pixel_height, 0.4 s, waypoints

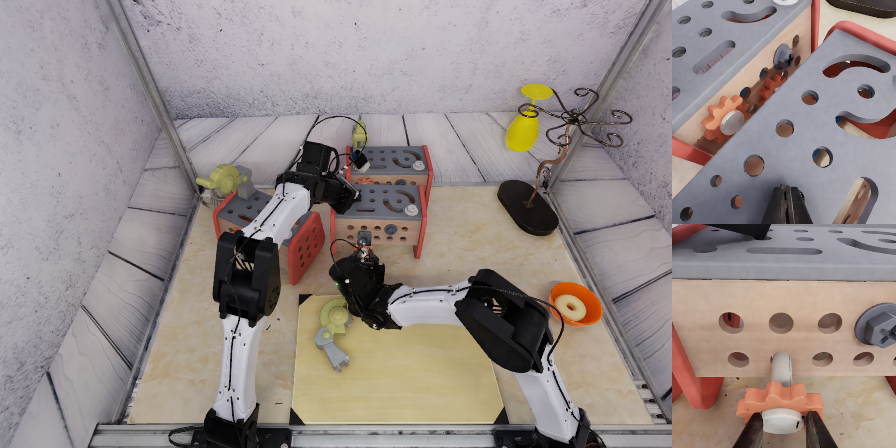R 54 759 541, 8 32 94, 100 1 -8, 26. L 39 678 670, 64 62 45, 57 0 -82, 0. Camera 848, -2 76 65, 100 2 0

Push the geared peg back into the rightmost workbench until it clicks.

R363252094489498500484 L356208139492501502500
